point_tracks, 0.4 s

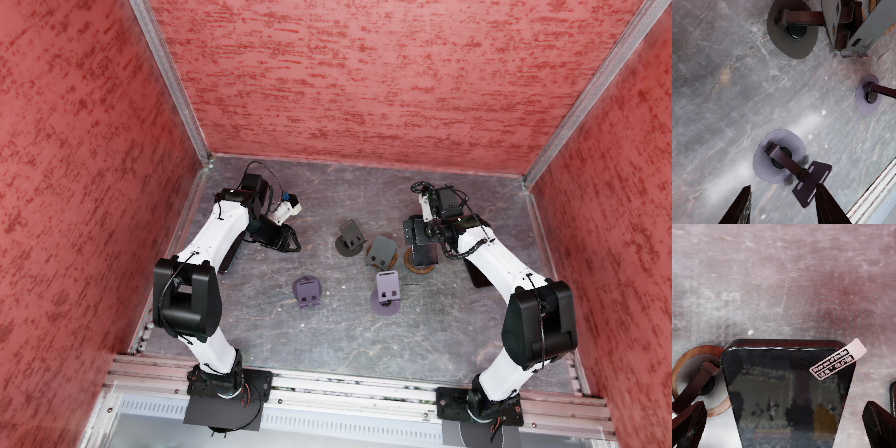R 245 17 987, -8 2 100, 99 -13 8, 95. L -119 60 938, 52 44 73, 75 17 -63, 40. Camera 961, 1 -54 -84
0: (439.4, 229.9, 0.867)
1: (403.5, 232.8, 0.982)
2: (443.4, 227.5, 0.991)
10: (260.9, 227.2, 0.850)
11: (299.2, 249.0, 0.919)
12: (283.9, 244.3, 0.958)

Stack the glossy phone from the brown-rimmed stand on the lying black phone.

0: (436.5, 230.5, 0.890)
1: (401.9, 232.9, 1.005)
2: (441.2, 228.0, 1.014)
10: (260.9, 227.2, 0.850)
11: (299.1, 249.1, 0.919)
12: (284.0, 244.3, 0.957)
